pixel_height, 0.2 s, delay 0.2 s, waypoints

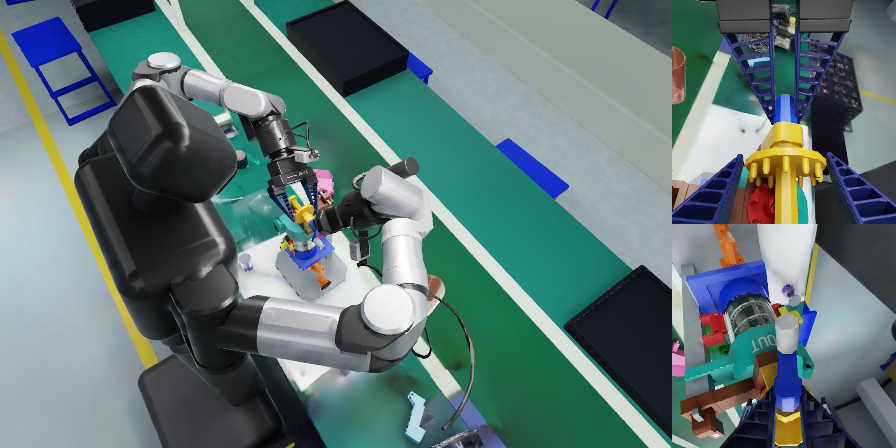R -49 881 552, -54 82 20, -74 -35 -57, 19. L -76 883 588, 38 47 -79, -74 -35 -57, 66. Camera 1228, 0 84 53, 100 0 0

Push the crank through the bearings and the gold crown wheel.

R315225348500500500511 L305214344499500500501
